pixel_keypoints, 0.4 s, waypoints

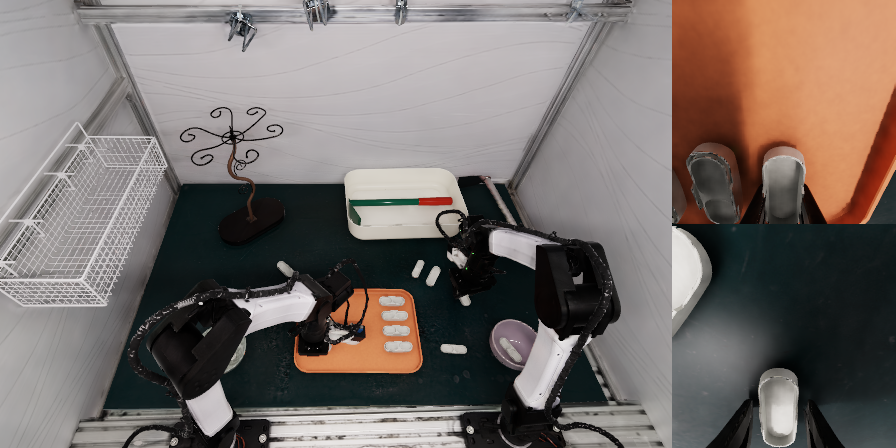R 344 187 958, -1 65 76, 98 -16 15, 38. L -51 295 857, -1 65 76, 1 76 -65, 23. Camera 865, 1 -65 -76

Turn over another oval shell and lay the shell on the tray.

R640566500621605501633601498 L477649500479700494480664505
